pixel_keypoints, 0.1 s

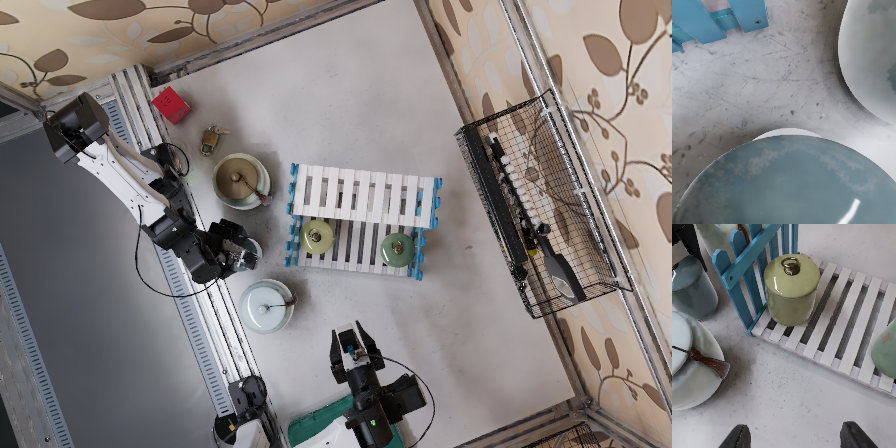R 23 223 1073, -26 -71 65, 94 -33 2, 45. L -231 68 1229, 45 20 87, -35 94 -3, 79. Camera 1296, 0 -5 -100

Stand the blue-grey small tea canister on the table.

R528739500497667500525654500 L370530501400561501409526500
